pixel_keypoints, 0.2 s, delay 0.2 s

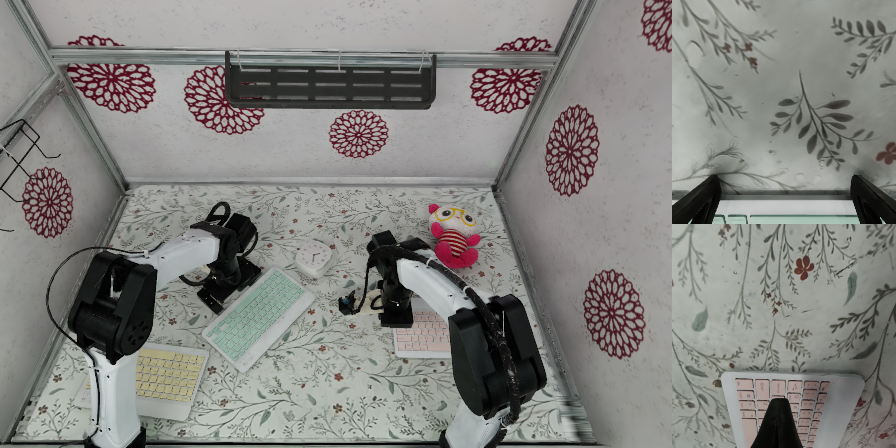R 122 215 884, 1 64 77, -1 -77 64, 0. L -251 176 975, -6 60 80, 63 -59 49, 93. Camera 881, 1 -63 -77

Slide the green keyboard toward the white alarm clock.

R560603500555650500554637500 L410595467436607471399661463
